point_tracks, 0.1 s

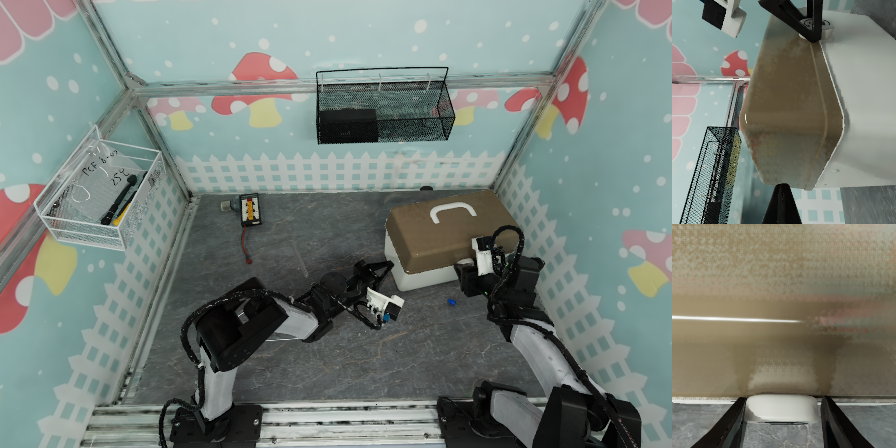R 344 109 854, -19 -34 92, 98 -16 14, 47. L 133 105 821, 81 -48 34, 3 61 79, 0. Camera 884, -1 -62 -78
0: (495.7, 289.5, 0.743)
1: (454.8, 267.7, 0.849)
2: (478.0, 263.1, 0.858)
10: (350.8, 291.3, 0.780)
11: (387.9, 267.4, 0.829)
12: (388.7, 263.4, 0.813)

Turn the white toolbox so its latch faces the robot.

0: (497.4, 290.3, 0.742)
1: (453.1, 269.3, 0.847)
2: (483.3, 263.4, 0.858)
10: (352.1, 292.8, 0.793)
11: (387.4, 269.7, 0.848)
12: (388.5, 265.6, 0.832)
